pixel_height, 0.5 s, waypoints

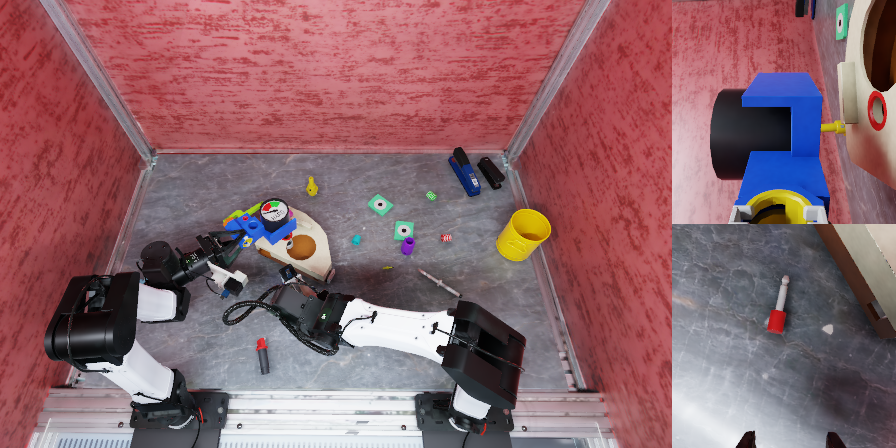R -72 837 286, -23 86 46, 84 -7 54, 29. L -227 777 437, 79 7 61, -7 100 -1, 36. Camera 924, -1 85 52, 100 1 0

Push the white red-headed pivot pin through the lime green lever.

R299306064508520512501 L240236148501497500464
